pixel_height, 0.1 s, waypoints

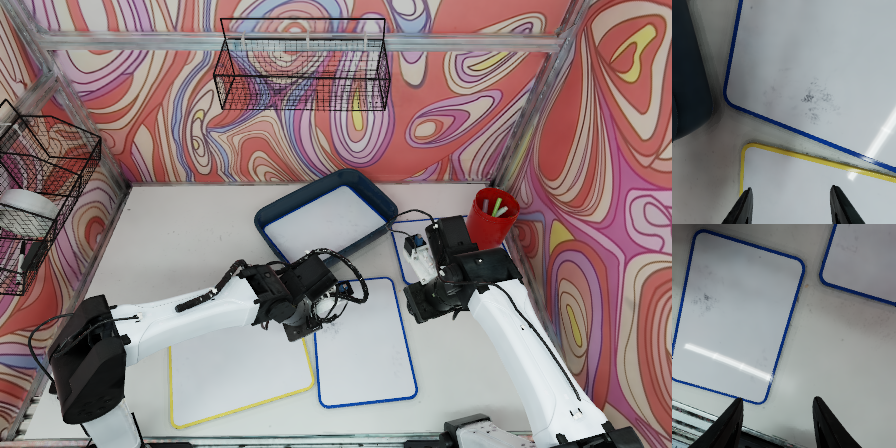R 166 682 359, -14 95 29, 93 2 37, 51. L -67 769 374, 13 93 34, 39 27 -88, 52. Camera 868, 0 77 63, 100 0 0

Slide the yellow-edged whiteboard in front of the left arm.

R403300183501487502501 L294340093498499507501
